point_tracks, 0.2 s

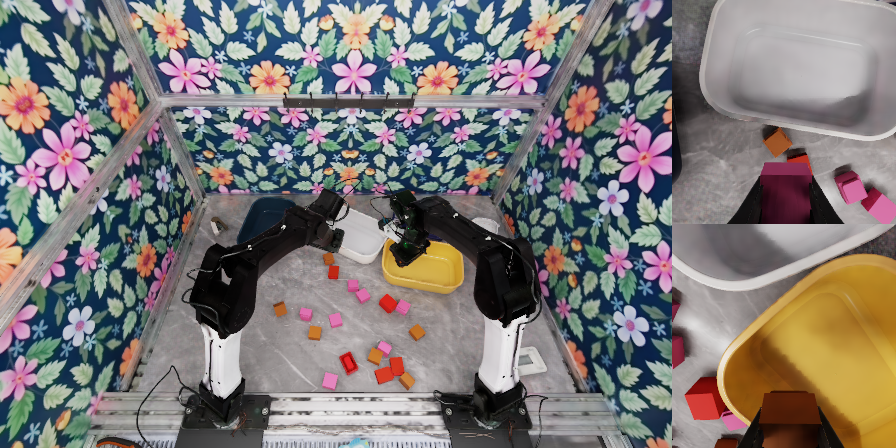R 201 108 935, -4 58 82, 78 -49 38, 31. L -19 53 939, 17 23 96, 93 28 -23, 31. Camera 875, 0 -65 -76
0: (413.4, 238.7, 0.837)
1: (397.6, 265.0, 0.925)
2: (409.6, 255.9, 0.945)
10: (320.7, 233.9, 0.824)
11: (337.6, 244.3, 0.933)
12: (321.7, 239.3, 0.945)

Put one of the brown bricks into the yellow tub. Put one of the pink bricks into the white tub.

0: (412.1, 243.5, 0.874)
1: (400.4, 264.9, 0.970)
2: (404.9, 261.3, 0.977)
10: (326.7, 221.6, 0.844)
11: (338.4, 231.7, 0.956)
12: (332.4, 229.6, 0.961)
